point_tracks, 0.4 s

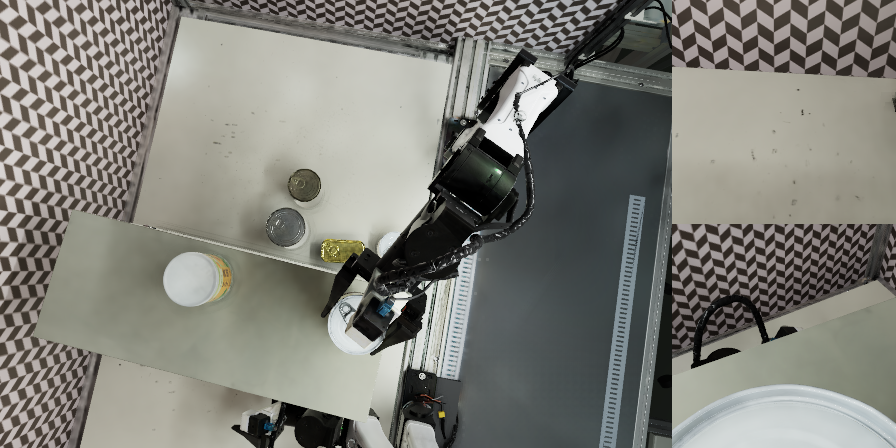R 22 135 567, -57 76 32, -78 -62 7, 74. L -195 369 888, -98 -8 18, 10 -99 10, 95. Camera 1038, -1 -10 -100
0: (409.9, 259.8, 0.529)
1: (381.3, 349.3, 0.564)
2: (325.0, 304.0, 0.570)
10: (297.7, 411.9, 0.866)
11: (244.8, 374.2, 0.893)
12: (238.2, 431.8, 0.882)

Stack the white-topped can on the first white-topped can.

0: (407.1, 261.1, 0.537)
1: (367.6, 339.7, 0.573)
2: (336.0, 314.7, 0.577)
10: (297.7, 411.9, 0.866)
11: (244.7, 374.3, 0.893)
12: (238.2, 431.9, 0.882)
